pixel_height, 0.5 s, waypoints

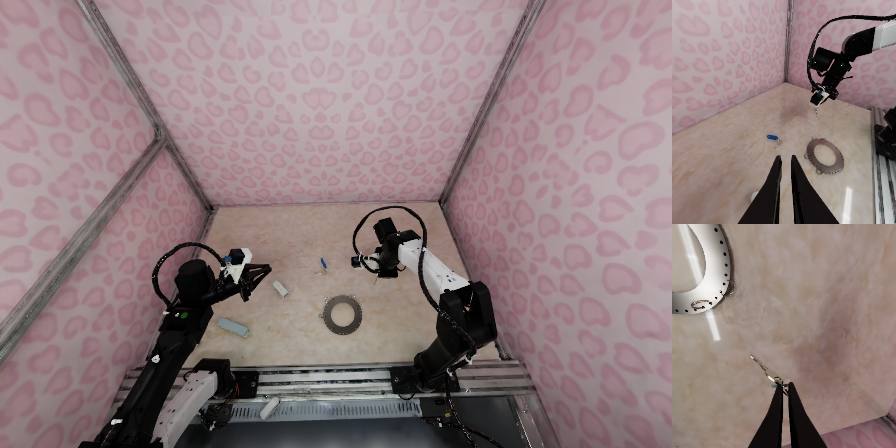R 148 781 426, -10 98 19, 1 -19 98, 6. L -212 631 349, 78 23 58, 61 -6 -79, 11. Camera 888, -1 77 63, 100 1 0

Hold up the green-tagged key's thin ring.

R370264159516510538494 L273271267489503502500
